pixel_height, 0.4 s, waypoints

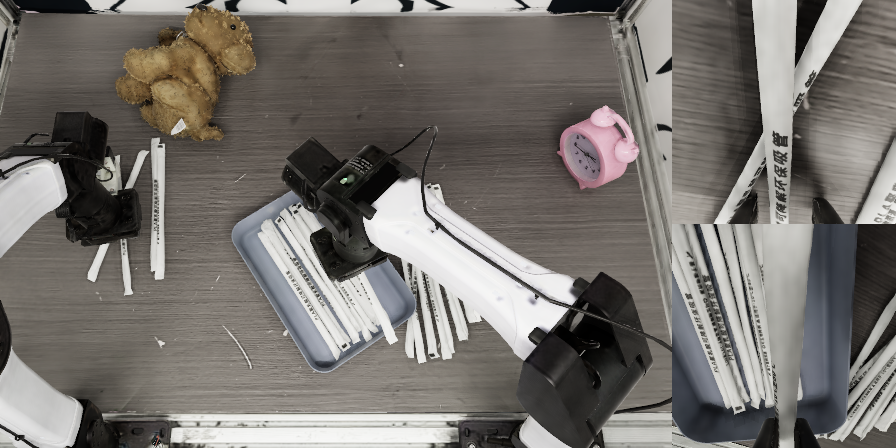R 27 728 194, 1 100 -2, 90 0 44, 7. L -340 830 265, 0 100 -2, 98 1 20, 27. Camera 843, 0 95 32, 100 0 0

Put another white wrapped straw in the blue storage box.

R326265085501499500497 L124233013501500500501
